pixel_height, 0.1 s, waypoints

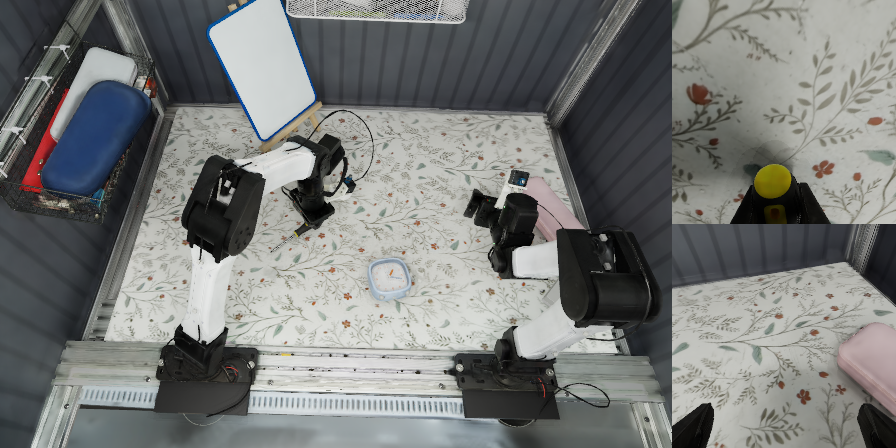R 388 800 544, 18 40 90, 97 6 -22, 93. L -48 860 513, 0 100 -2, 55 -1 -83, 25. Camera 885, 1 86 51, 100 -1 0

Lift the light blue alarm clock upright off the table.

R496198085 L315224024501529499494
